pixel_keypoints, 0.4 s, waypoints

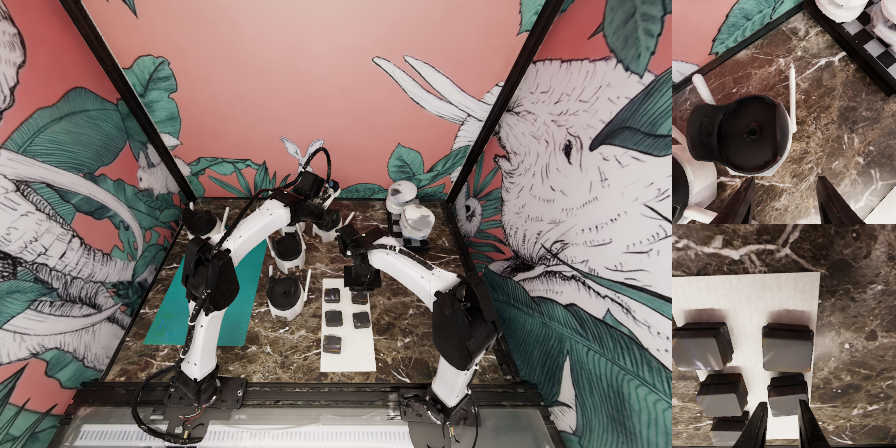R 72 199 746, -1 65 76, 100 2 -1, 23. L -30 -23 842, 39 13 91, 78 49 -40, 46. Camera 795, 1 -64 -77

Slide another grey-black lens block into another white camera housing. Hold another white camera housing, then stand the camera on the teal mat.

R527568500516598500533598500 L476480502501497499484481504
